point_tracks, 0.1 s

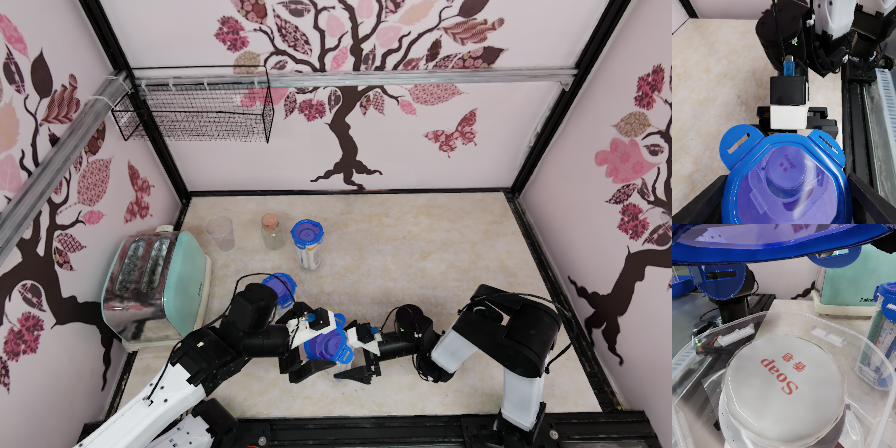R 2 294 771, -98 22 3, -15 -75 64, 76. L -22 233 690, 81 20 55, 20 79 -58, 86. Camera 875, -1 -64 -77
0: (389.8, 345.5, 0.768)
1: (340.1, 379.2, 0.741)
2: (333.6, 335.9, 0.802)
10: (269.2, 340.8, 0.624)
11: (329.9, 368.9, 0.659)
12: (320.0, 316.3, 0.721)

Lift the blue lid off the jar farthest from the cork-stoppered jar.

0: (389.5, 345.8, 0.769)
1: (339.8, 377.0, 0.746)
2: (333.9, 339.4, 0.800)
10: (251.3, 353.0, 0.613)
11: (318.0, 368.1, 0.652)
12: (304.7, 320.6, 0.704)
